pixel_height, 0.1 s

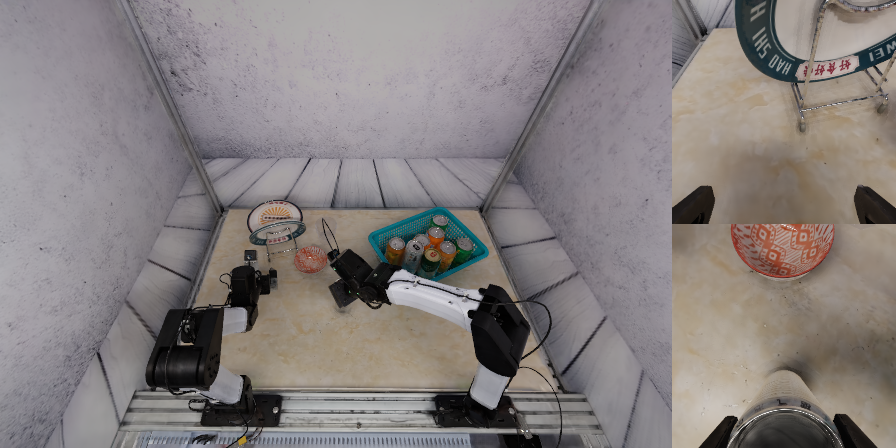R 16 772 425, -31 84 44, 82 1 57, 57. L -270 816 510, -9 48 87, 100 6 7, 88. Camera 898, 0 75 66, 100 1 0

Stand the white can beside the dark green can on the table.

R343288126500500500497 L257272082
